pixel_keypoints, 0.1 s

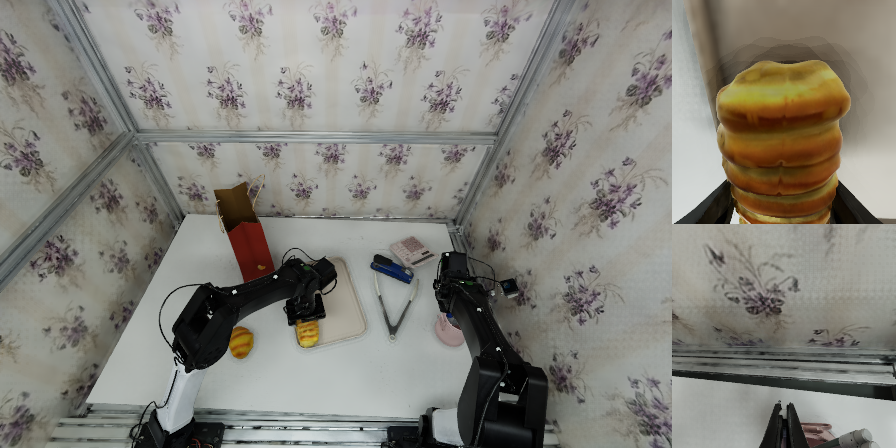R 407 214 782, 78 27 56, 9 84 -53, 5. L -90 294 874, -3 70 72, 97 -16 19, 57. Camera 873, 1 -68 -73

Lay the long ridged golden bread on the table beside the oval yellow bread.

R631605470654609470656618475 L469614500481640499459647501
